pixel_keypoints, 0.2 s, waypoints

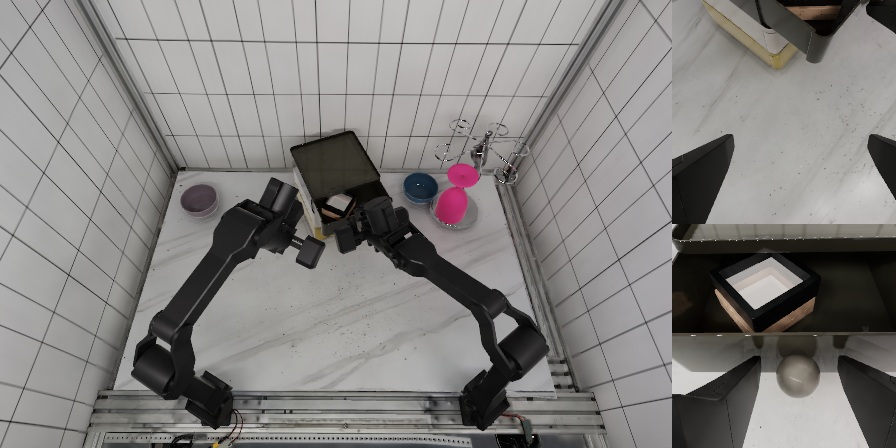R 67 -5 958, -31 -28 91, 92 -31 22, 49. L -102 39 851, 20 12 97, 88 41 -24, 86. Camera 992, 0 -54 -84

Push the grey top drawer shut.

R538499521505485517533472519
